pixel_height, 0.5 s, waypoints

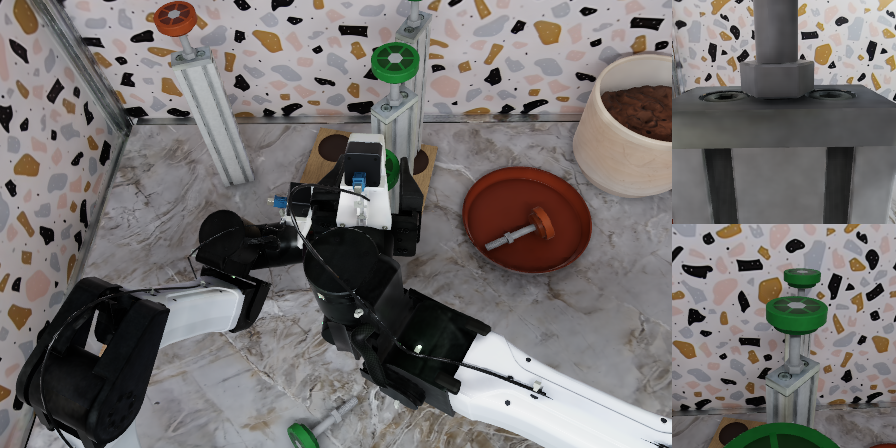R 2 473 353, 12 4 99, 99 -1 -12, 58. L 2 604 353, 99 -16 3, 3 0 -100, 61. Camera 853, -7 85 52, 100 8 0

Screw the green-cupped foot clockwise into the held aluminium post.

R375173376500533500496 L375230249500500500459
